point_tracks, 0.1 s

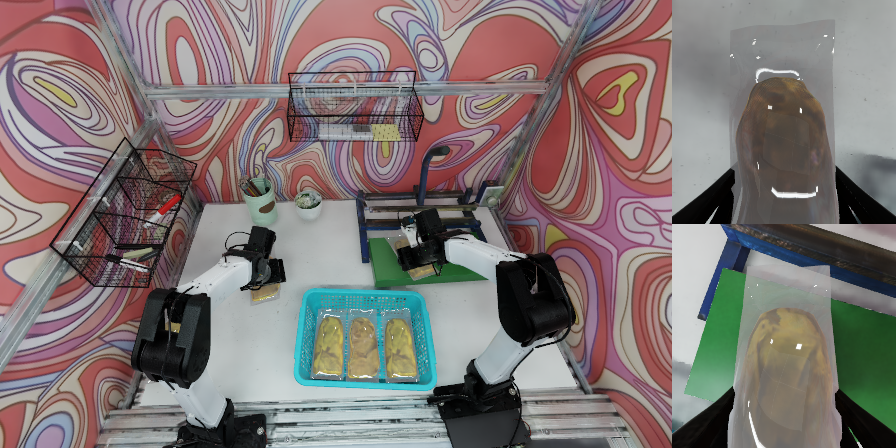R 230 105 970, -14 24 96, 95 -25 20, 72. L -210 157 935, -7 29 96, 97 -18 13, 77. Camera 880, -1 -66 -75
0: (427.1, 252.1, 0.855)
1: (397.2, 262.3, 0.961)
2: (424.2, 254.1, 0.979)
10: (258.5, 271.3, 0.821)
11: (281.5, 273.8, 0.941)
12: (248.5, 280.5, 0.929)

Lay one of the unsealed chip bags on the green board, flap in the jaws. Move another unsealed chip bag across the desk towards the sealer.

0: (436.3, 246.0, 0.848)
1: (410.1, 250.6, 0.960)
2: (425.3, 246.4, 0.970)
10: (271.9, 262.2, 0.834)
11: (284.8, 266.9, 0.953)
12: (266.1, 271.0, 0.944)
